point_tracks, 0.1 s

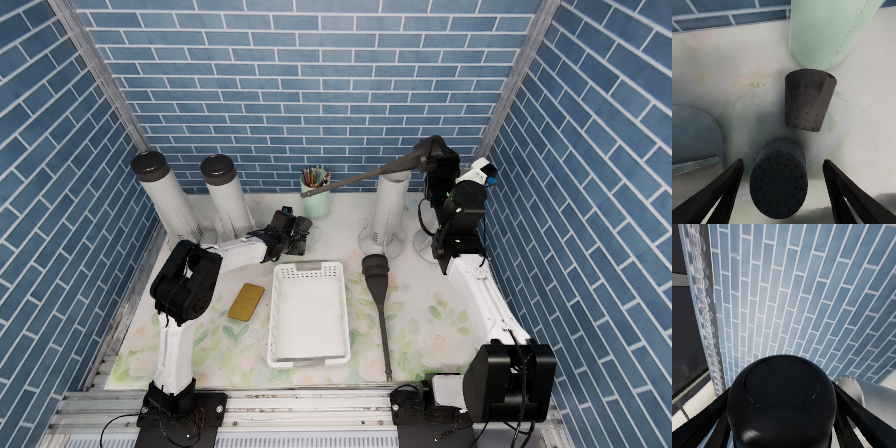R 230 -159 715, -7 -88 47, 23 44 87, 86. L -160 60 1039, 7 -1 100, 99 11 -7, 85. Camera 881, 1 -64 -77
0: (446.1, 199.2, 0.659)
1: (435.2, 140.9, 0.669)
2: (432.8, 169.8, 0.761)
10: (280.3, 244.3, 0.920)
11: (304.3, 243.3, 1.036)
12: (274.2, 239.6, 1.043)

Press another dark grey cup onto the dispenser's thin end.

0: (446.1, 199.3, 0.659)
1: (434.7, 147.0, 0.687)
2: (433.2, 164.7, 0.743)
10: (280.0, 244.8, 0.925)
11: (304.3, 244.3, 1.041)
12: (274.2, 240.8, 1.049)
